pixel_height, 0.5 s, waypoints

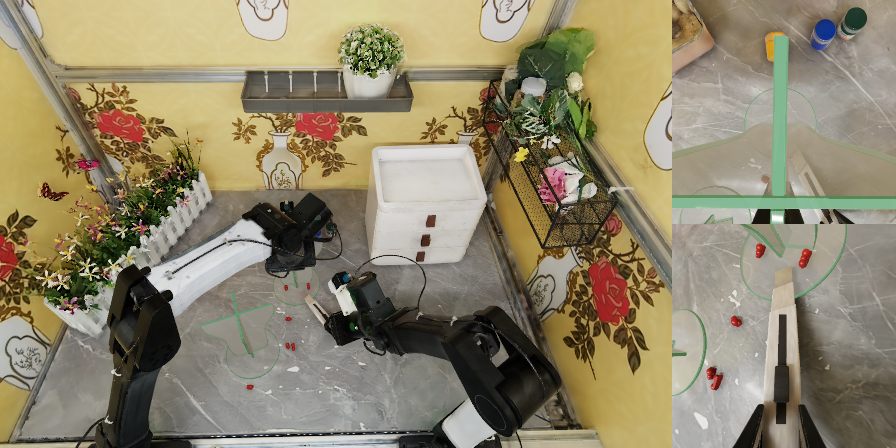R -2 850 407, -56 76 34, 79 37 48, 25. L -95 736 510, -4 91 40, 99 0 12, 5. Camera 894, 0 76 64, 100 -1 0

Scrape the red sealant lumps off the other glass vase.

R332323046500501500475 L293261158500500500495
